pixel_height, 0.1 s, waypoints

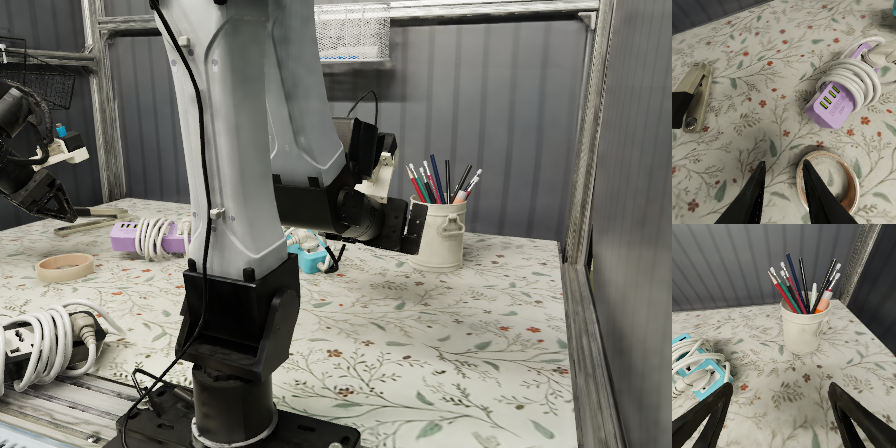R 68 192 697, 37 34 87, 91 6 -41, 94. L -469 209 834, 39 74 55, 76 8 -64, 37. Camera 298, 0 26 96, 100 0 0

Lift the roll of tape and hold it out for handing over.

L062219090493510504499
